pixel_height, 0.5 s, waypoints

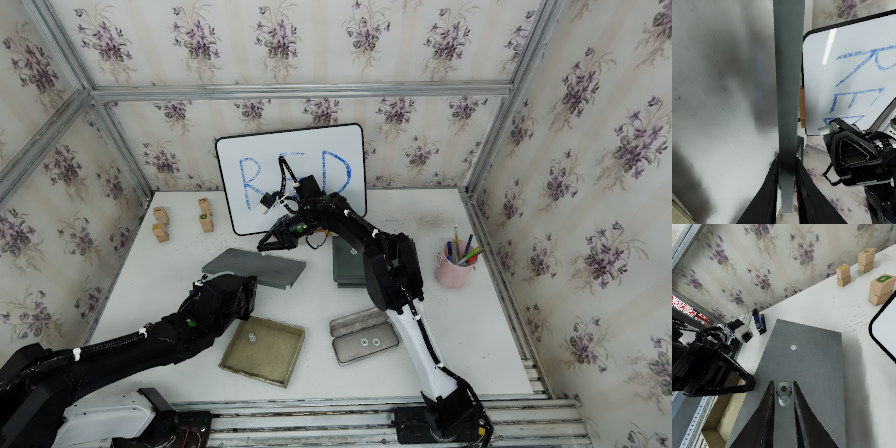R -189 710 536, -89 37 -27, -6 49 87, 15. L -207 746 446, 21 51 83, 11 -86 50, 13. Camera 863, 0 76 65, 100 0 0

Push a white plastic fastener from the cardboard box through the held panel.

R249250119499506497485 L253289090498499502487
